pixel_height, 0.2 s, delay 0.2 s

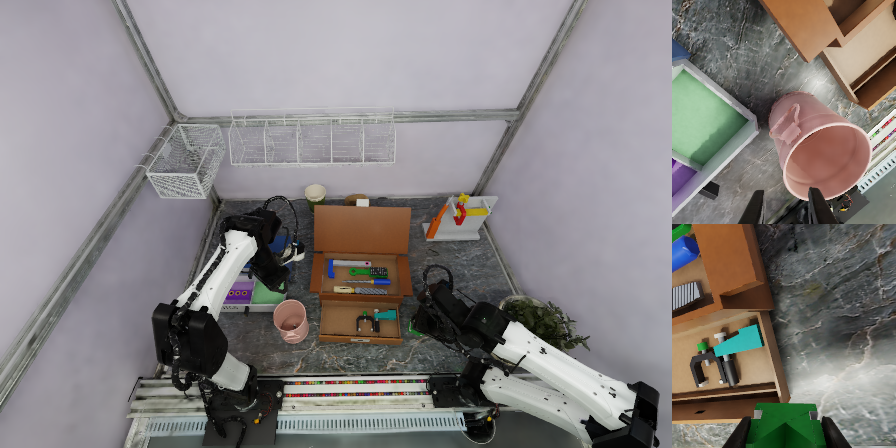R 228 768 271, -21 91 37, 90 32 -29, 40. L -165 712 353, 19 97 -11, 72 -22 -66, 25. Camera 888, -1 77 63, 100 1 0

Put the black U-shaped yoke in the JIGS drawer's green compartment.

R420322120500500500460 L283287175500510499499
